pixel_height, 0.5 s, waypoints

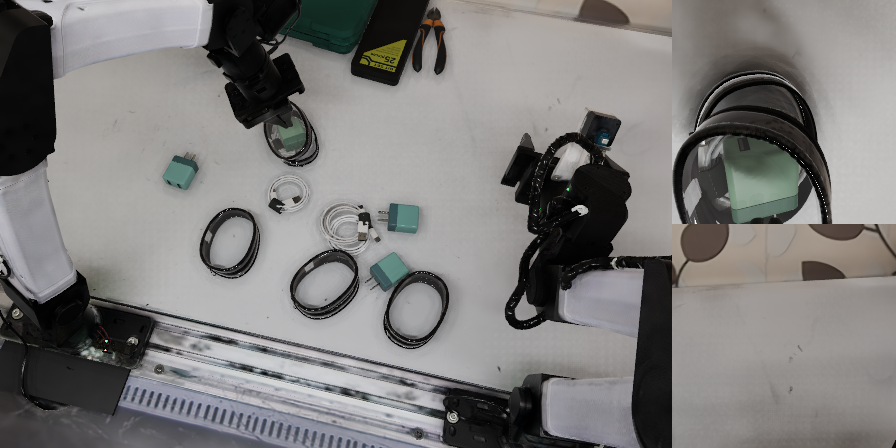R 307 591 389, 26 26 93, 96 3 -28, 93. L -80 631 475, 26 96 8, 90 -27 34, 0. Camera 698, 0 90 43, 100 0 0

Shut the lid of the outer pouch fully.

R561151107 L297125041498498508500
